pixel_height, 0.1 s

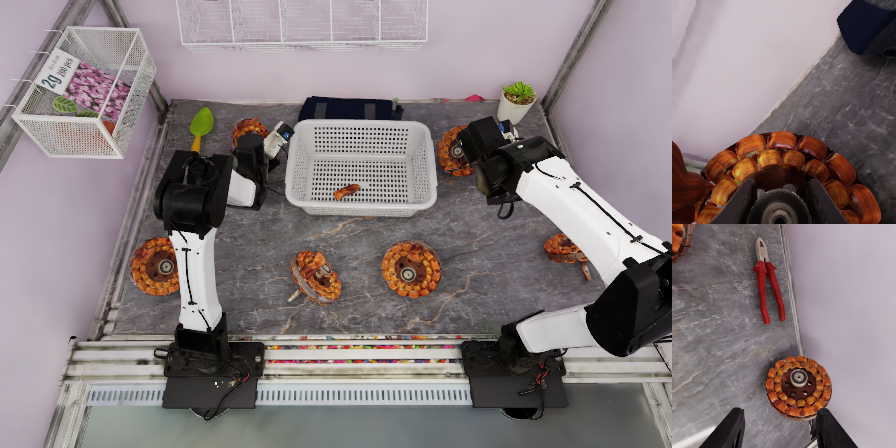R 364 653 478, 62 66 42, 77 -62 -17, 44. L -217 800 738, -10 29 95, 62 77 -17, 31. Camera 872, -1 86 51, 100 2 0

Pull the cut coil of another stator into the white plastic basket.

R518179226498490507499 L256130103504500498469
